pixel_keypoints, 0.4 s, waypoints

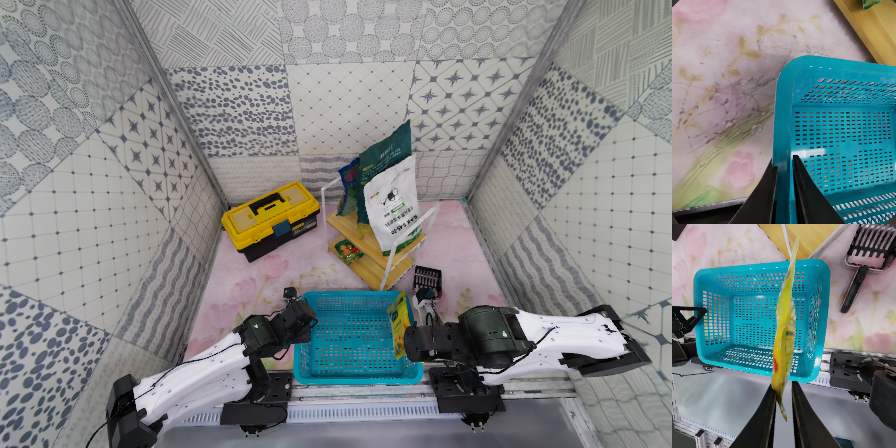R 185 283 611, -24 38 90, 97 10 22, 14. L -107 308 774, 18 21 96, 98 -14 -15, 17. Camera 894, -1 -63 -78

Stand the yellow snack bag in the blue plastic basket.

R608680500573676503580676497 L450667500469658498461660495
